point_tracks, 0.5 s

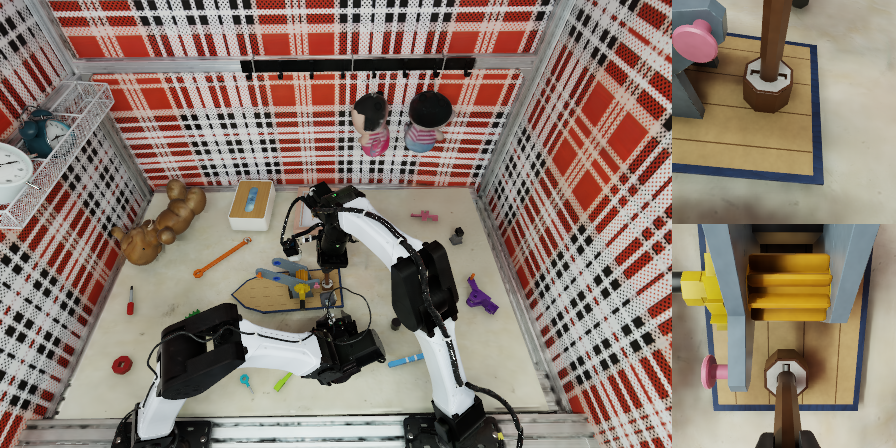R -24 110 904, -19 64 74, -9 -76 64, 13. L -2 232 889, -3 -32 95, 98 -19 -3, 33. Camera 879, -1 -64 -77
0: (335.7, 238.2, 0.815)
1: (327.0, 272.6, 0.893)
2: (326.1, 261.8, 0.914)
10: (336.8, 347.8, 0.776)
11: (345.5, 314.7, 0.888)
12: (324.8, 318.4, 0.890)

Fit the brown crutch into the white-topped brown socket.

0: (335.8, 240.7, 0.823)
1: (327.1, 272.3, 0.906)
2: (326.6, 265.7, 0.918)
10: (336.8, 347.8, 0.776)
11: (345.5, 314.6, 0.888)
12: (324.7, 318.4, 0.890)
